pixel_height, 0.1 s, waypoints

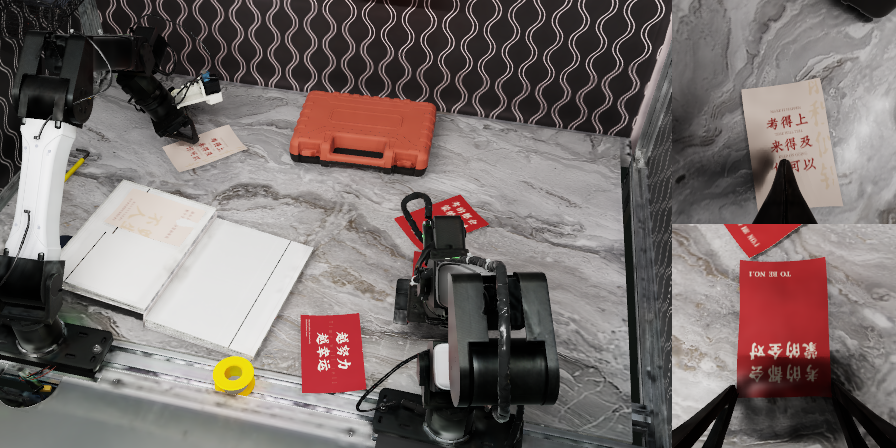R 159 923 753, 6 87 50, 99 0 -13, 93. L -285 906 1181, 45 88 16, 35 -1 -94, 0. Camera 938, 0 70 72, 100 0 0

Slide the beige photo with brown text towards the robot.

R440317010497501500493 L192137031500500500500
